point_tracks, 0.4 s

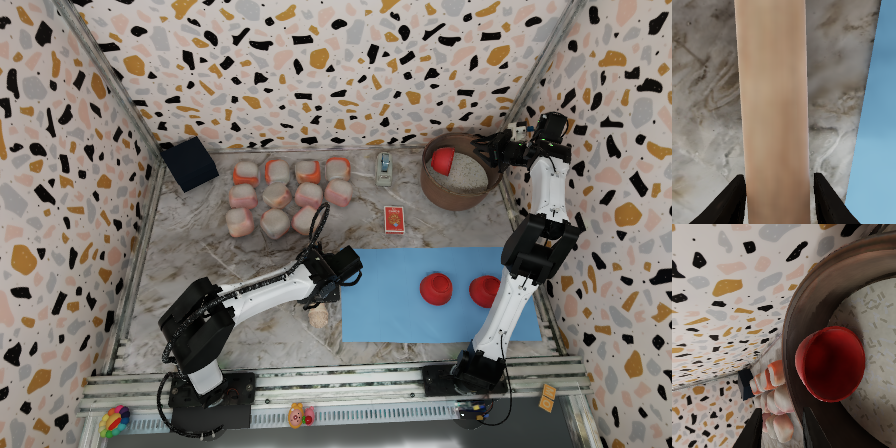R 393 -216 1014, -60 -31 74, 40 68 61, 27. L -50 176 944, -8 28 96, 99 -6 10, 44. Camera 978, 1 -49 -87
0: (518.7, 153.9, 0.925)
1: (475.6, 139.6, 0.999)
2: (478.4, 153.3, 1.028)
10: (318.3, 286.5, 0.830)
11: (328.9, 291.0, 0.948)
12: (304.3, 292.8, 0.941)

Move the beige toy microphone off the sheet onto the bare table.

0: (518.6, 154.0, 0.925)
1: (475.5, 139.7, 1.000)
2: (478.3, 153.4, 1.028)
10: (303.0, 290.2, 0.843)
11: (316.1, 293.6, 0.960)
12: (294.4, 295.2, 0.957)
